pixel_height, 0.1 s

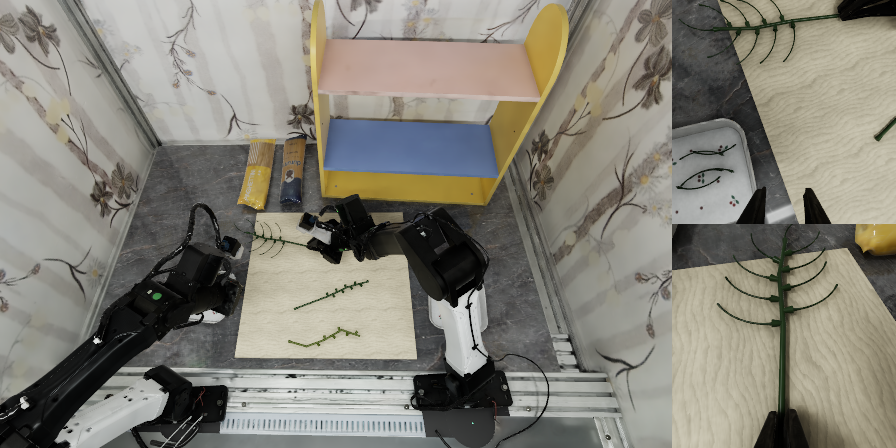R -88 876 493, -77 61 20, 23 -3 97, 5. L -248 774 331, 20 85 49, 93 -1 -38, 24. Camera 894, -2 84 54, 100 3 0

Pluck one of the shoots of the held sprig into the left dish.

R312244026496502496495 L228285131500484498501
